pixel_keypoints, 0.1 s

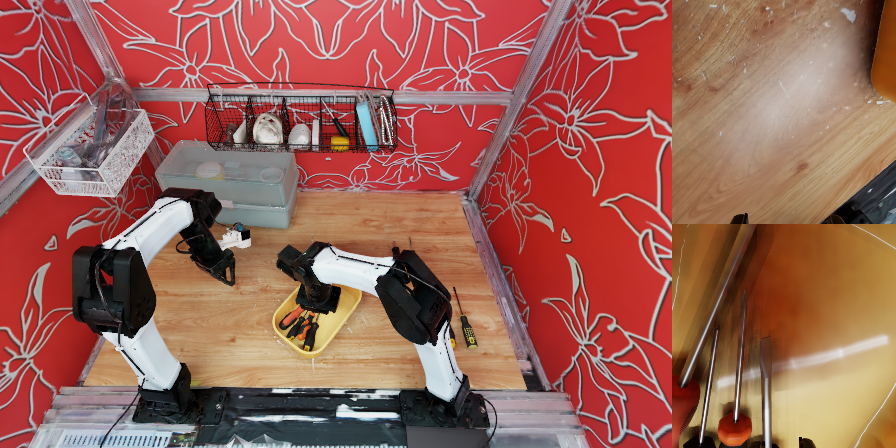R -41 234 863, 3 62 78, 97 17 -18, 14. L -285 143 821, 26 78 57, 76 20 -62, 35. Camera 850, 1 -66 -75

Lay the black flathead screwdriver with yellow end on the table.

R482599511479624513490628514 L369530500397585503387578497
